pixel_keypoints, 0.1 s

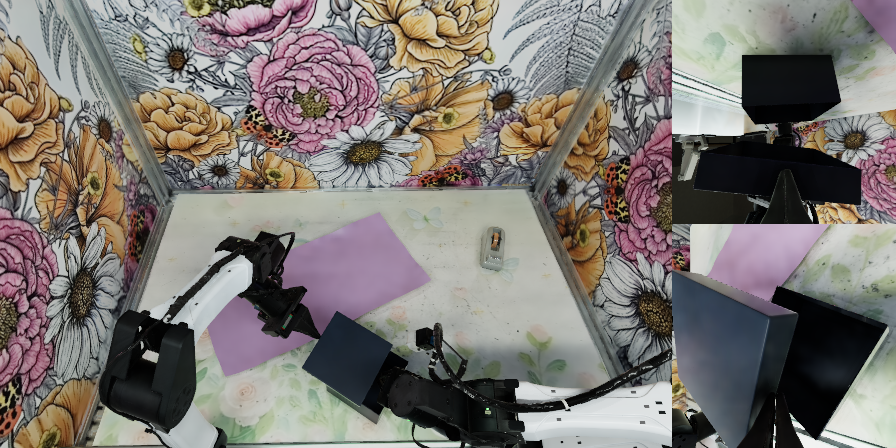R 88 293 747, -49 2 87, 78 46 42, 0. L -43 219 785, 69 66 31, 46 -73 51, 0. Camera 894, 0 -64 -77

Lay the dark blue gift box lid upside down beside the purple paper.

R569764489521722485530723488 L419615501468661497462674502
